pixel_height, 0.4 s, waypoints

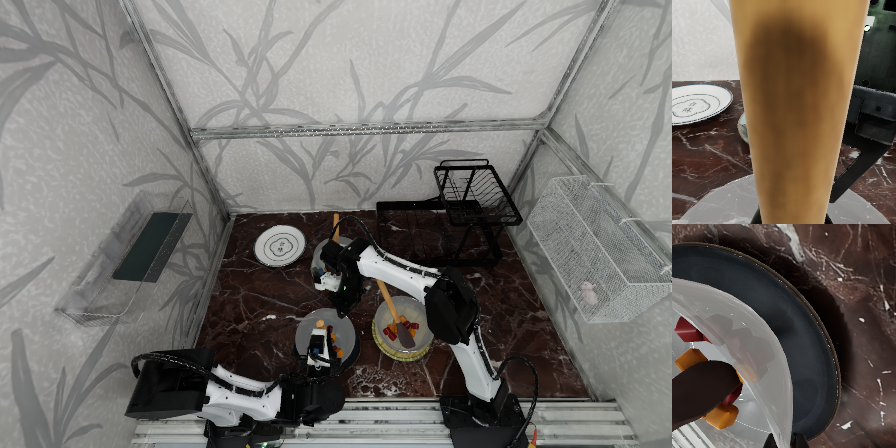R -16 813 373, -23 94 -26, 58 34 74, 6. L -61 756 297, 10 6 99, 99 -2 -10, 17. Camera 904, -3 75 66, 100 4 0

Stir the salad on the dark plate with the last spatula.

R342314091500500500495 L325332149501500501483
